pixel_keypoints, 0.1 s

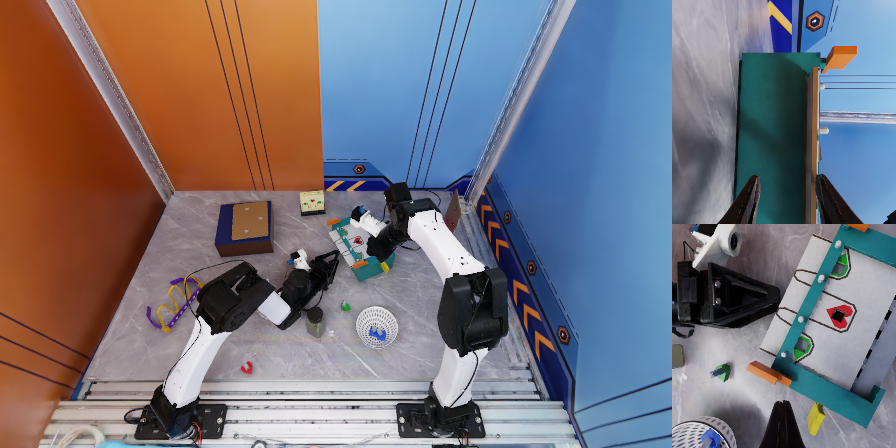R 98 77 889, -40 43 81, 60 -55 58, 0. L -3 108 993, 58 -58 57, 4 -68 -73, 40. Camera 879, 0 -65 -76

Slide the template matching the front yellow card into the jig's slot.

R546503514530534521534528518 L463584485489538492488561495
